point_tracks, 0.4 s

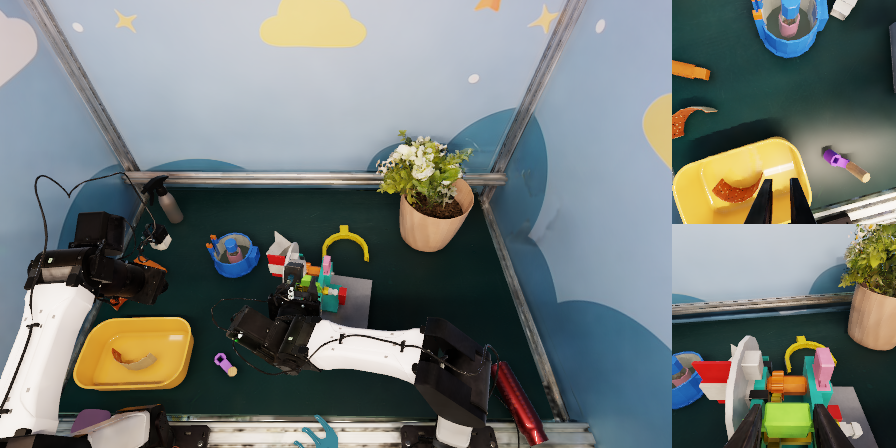R -71 126 782, 15 -57 80, 99 12 -10, 39. L -372 131 754, 11 26 96, 96 21 -16, 14. Camera 898, 0 -63 -77
0: (289.6, 325.9, 0.685)
1: (290.4, 280.0, 0.785)
2: (316.9, 283.7, 0.779)
10: (120.4, 279.3, 0.639)
11: (166.4, 287.8, 0.751)
12: (152.2, 284.0, 0.756)

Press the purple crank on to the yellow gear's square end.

0: (289.5, 326.4, 0.682)
1: (290.3, 280.1, 0.781)
2: (316.4, 283.9, 0.776)
10: (120.2, 279.2, 0.639)
11: (166.4, 287.8, 0.751)
12: (152.1, 284.0, 0.756)
